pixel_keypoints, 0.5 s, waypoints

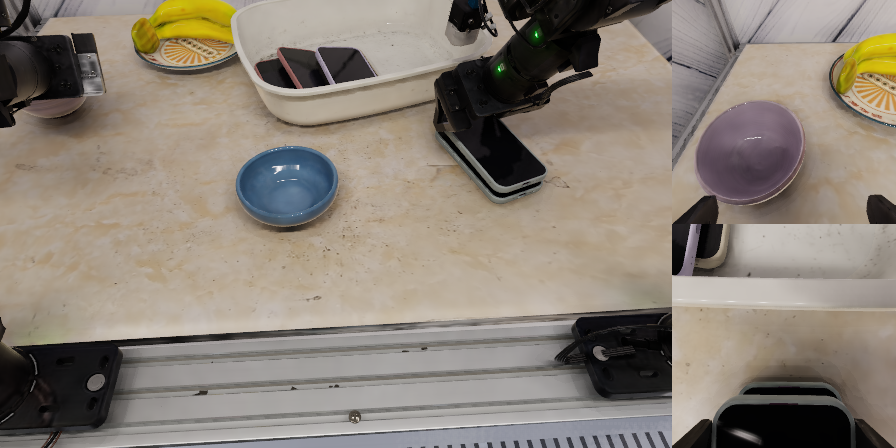R 174 -145 598, -20 20 96, 92 -29 25, 75. L -359 -200 569, -24 -37 90, 97 -13 20, 87. Camera 410, -2 -65 -76

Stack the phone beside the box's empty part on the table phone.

R684263503607346508659324499 L178273500
